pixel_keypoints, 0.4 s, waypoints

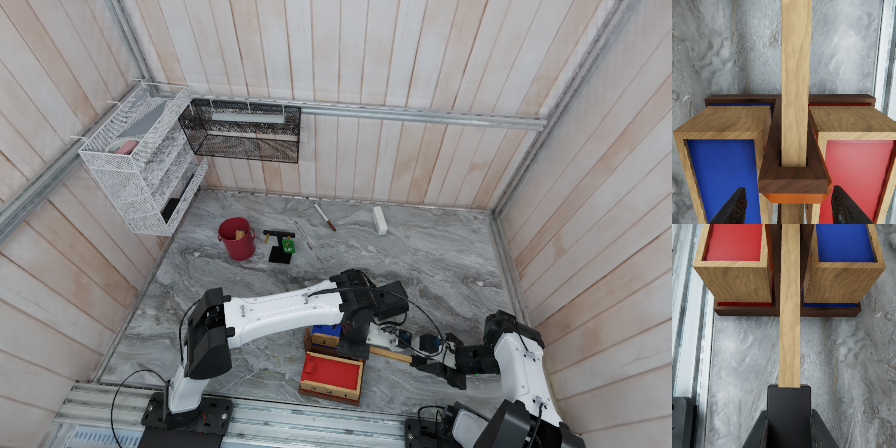R 200 322 736, -72 32 62, 20 -76 63, 23. L 48 279 734, 6 64 76, -18 76 -62, 52. Camera 880, 2 -64 -77

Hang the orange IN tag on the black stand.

R636702500585717505586696495 L526651507524704506528662502
